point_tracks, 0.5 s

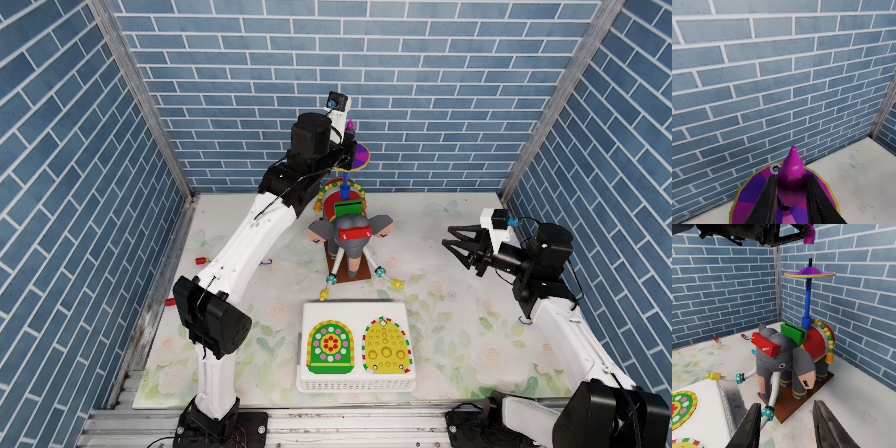R 257 30 738, -86 -36 36, 50 -66 56, 37. L 24 -203 746, 41 -58 70, 91 35 -24, 21. Camera 882, 1 -64 -77
0: (507.7, 258.5, 0.695)
1: (447.3, 246.1, 0.722)
2: (455.0, 228.8, 0.754)
10: (323.2, 157.5, 0.662)
11: (355.0, 136.6, 0.741)
12: (338.2, 131.4, 0.751)

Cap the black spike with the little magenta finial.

0: (507.7, 258.5, 0.695)
1: (447.2, 246.1, 0.722)
2: (455.0, 228.9, 0.754)
10: (329.1, 160.2, 0.690)
11: (354.4, 137.3, 0.772)
12: (340.1, 133.9, 0.779)
